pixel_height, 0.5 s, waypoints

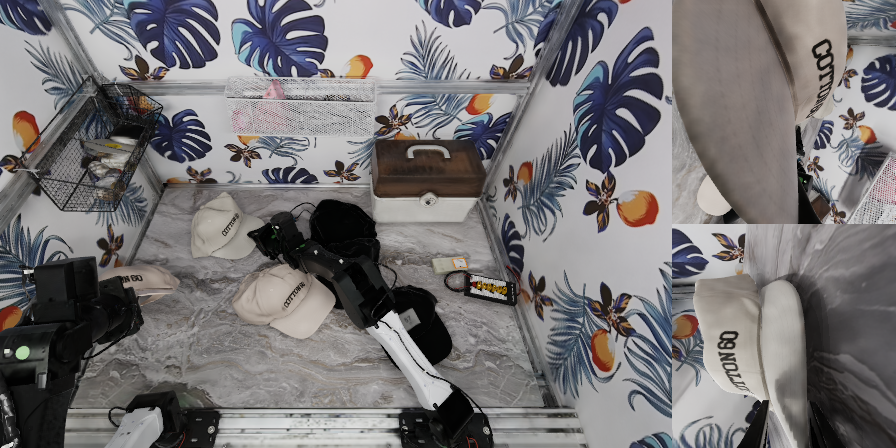R -258 858 634, -79 39 47, 33 92 -21, 29. L -391 600 301, -13 74 65, -28 -66 69, 5. Camera 884, 0 78 63, 100 0 0

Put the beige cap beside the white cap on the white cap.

R268239050502500503514 L132297284500500500495
